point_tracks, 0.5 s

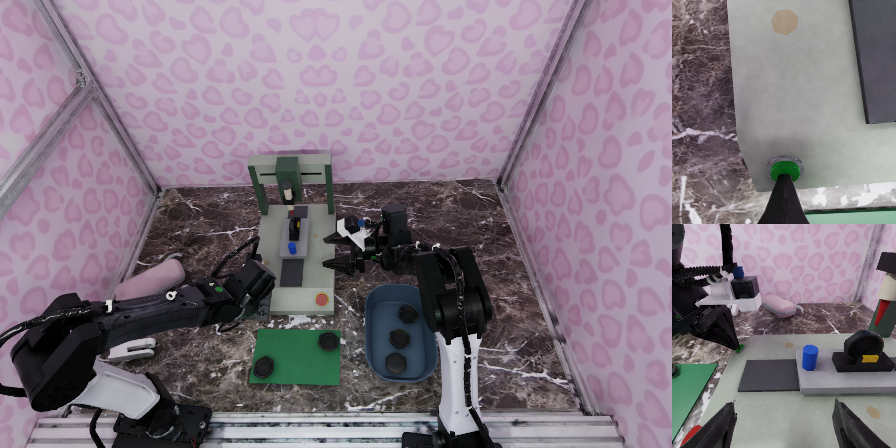R -19 69 933, -99 9 14, 2 -77 64, 67. L -197 196 928, 6 17 98, 99 9 -7, 0. Camera 898, -3 -62 -78
0: (376.3, 248.0, 0.916)
1: (327.6, 266.5, 0.905)
2: (328.9, 237.9, 0.961)
10: (242.0, 304.9, 0.810)
11: (260.6, 303.1, 0.927)
12: (252.8, 302.2, 0.929)

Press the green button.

0: (376.3, 248.0, 0.916)
1: (327.6, 266.6, 0.905)
2: (328.9, 238.0, 0.961)
10: (240.3, 304.3, 0.799)
11: (268.2, 303.0, 0.915)
12: (244.4, 300.5, 0.920)
